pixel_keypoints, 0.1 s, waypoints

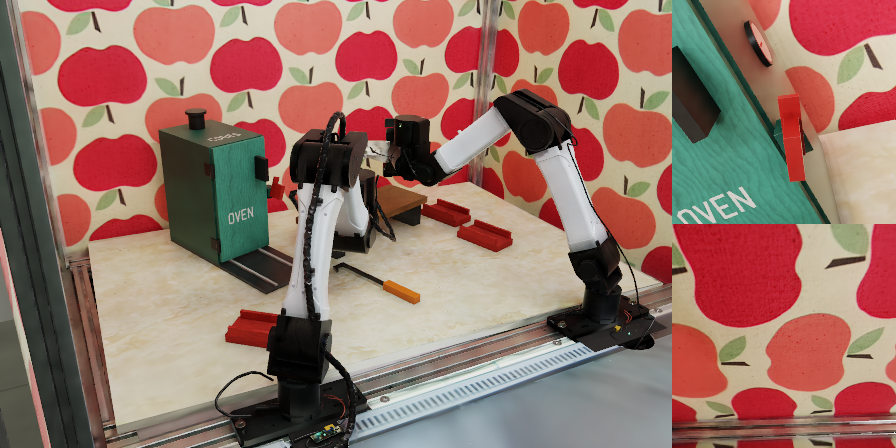R 140 -201 1503, -7 -40 91, 0 -92 -40, 91. L -70 -55 1329, -70 -29 65, 64 16 76, 56. Camera 632, 0 -92 -40

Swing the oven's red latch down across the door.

R566397500557411501558339499 L505489509477469506454464511
